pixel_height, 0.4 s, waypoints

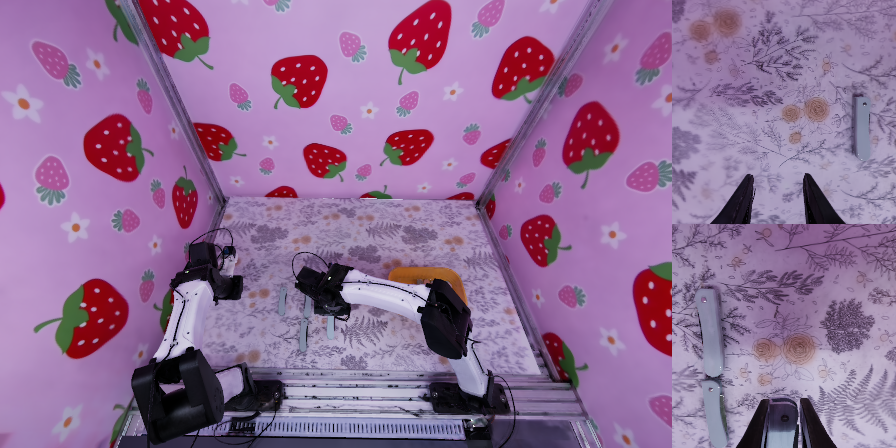R -15 813 333, -3 97 25, 100 3 -1, 21. L -312 769 368, 2 93 36, 100 -1 -2, 34. Camera 895, 0 78 63, 100 0 0

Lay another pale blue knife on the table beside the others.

R319318042497503496479 L234290126500500501500
